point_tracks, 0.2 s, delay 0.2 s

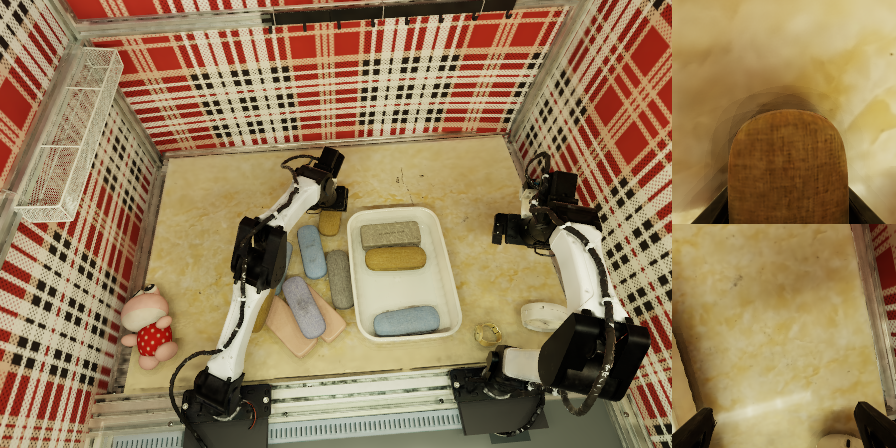R 424 26 913, 8 13 99, 99 12 -10, 92. L -12 -59 1148, 17 19 97, 98 6 -18, 64. Camera 977, -2 -51 -86
0: (538.7, 229.3, 0.794)
1: (492.0, 232.3, 0.918)
2: (541.2, 238.0, 0.908)
10: (324.0, 193.5, 1.032)
11: (346.0, 204.9, 1.140)
12: (318.1, 203.4, 1.155)

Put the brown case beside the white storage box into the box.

0: (538.8, 229.3, 0.794)
1: (492.0, 232.3, 0.918)
2: (541.2, 237.9, 0.908)
10: (322.5, 186.5, 1.002)
11: (337.5, 198.7, 1.115)
12: (324.0, 197.9, 1.122)
